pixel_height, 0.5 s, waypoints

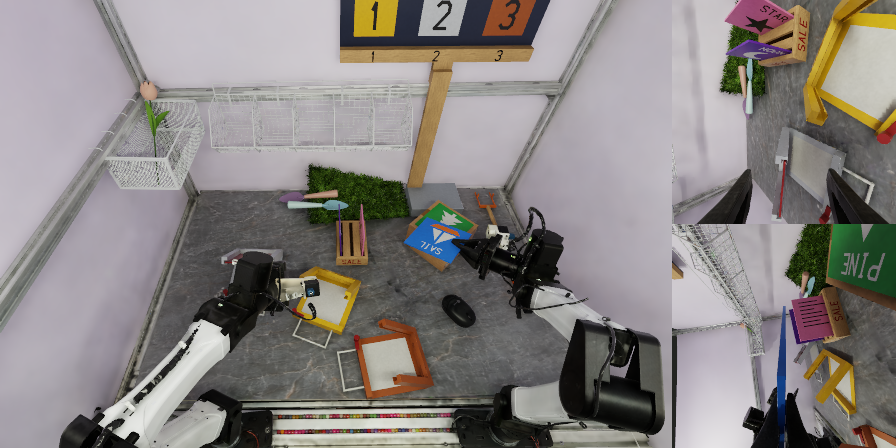R 298 671 486, -78 17 61, 6 98 -20, 3. L -131 704 416, 23 63 74, 5 75 -66, 59. Camera 877, 0 77 63, 100 0 0

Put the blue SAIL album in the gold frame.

R395259224455474494497 L330282249507502470501
